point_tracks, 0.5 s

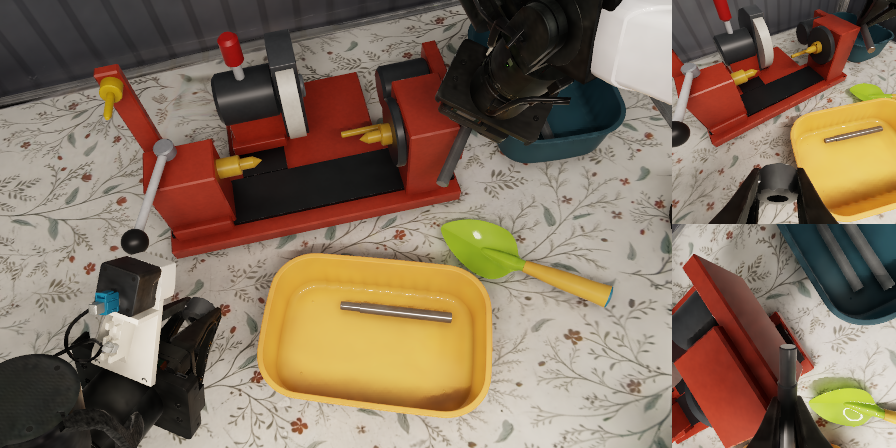R 151 -118 586, -3 9 100, 90 44 -1, 12. L -126 84 477, 35 -52 78, 93 28 -23, 28. Camera 625, -8 -47 -88
0: (511.7, 78.2, 0.467)
1: (459.3, 110.8, 0.587)
2: (485.5, 123.7, 0.586)
10: (103.4, 425.5, 0.383)
11: (219.4, 325.7, 0.471)
12: (172.6, 308.4, 0.482)

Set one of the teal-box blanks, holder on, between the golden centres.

0: (499.0, 80.4, 0.456)
1: (442.4, 116.7, 0.574)
2: (458.6, 125.0, 0.575)
10: (101.9, 424.1, 0.378)
11: (213.7, 319.4, 0.466)
12: (179.2, 306.2, 0.474)
